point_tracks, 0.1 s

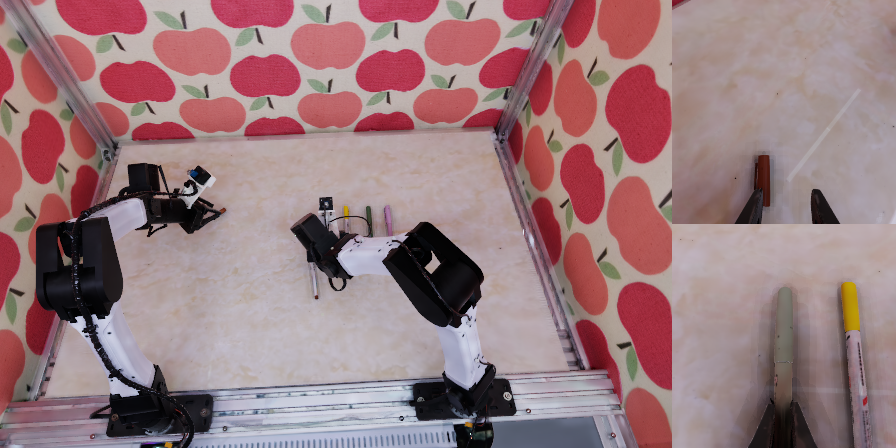R -21 38 1033, -4 -19 98, 100 -5 3, 10. L -309 -35 1034, 57 -5 82, 69 57 -45, 31. Camera 913, -1 -54 -84
0: (328.7, 251.4, 0.915)
1: (321.4, 239.6, 1.032)
2: (333.5, 239.0, 1.033)
10: (168.9, 210.9, 0.936)
11: (217.9, 215.5, 1.023)
12: (206.7, 204.2, 1.045)

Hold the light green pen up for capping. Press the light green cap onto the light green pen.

0: (329.0, 251.1, 0.924)
1: (325.5, 237.6, 1.041)
2: (333.5, 237.3, 1.041)
10: (167.7, 210.8, 0.944)
11: (213.8, 215.9, 1.038)
12: (201.9, 205.1, 1.058)
